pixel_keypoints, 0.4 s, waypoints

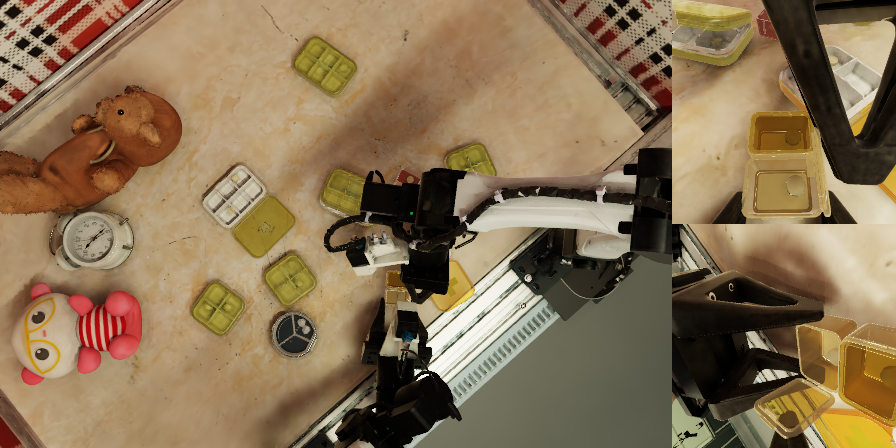R 129 112 796, -3 77 64, 17 -62 76, 0. L 99 137 836, 8 -81 59, 100 10 0, 41. Camera 862, 0 -9 -100

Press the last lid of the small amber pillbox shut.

R568527520558616522558602521 L560733501578628501544623501
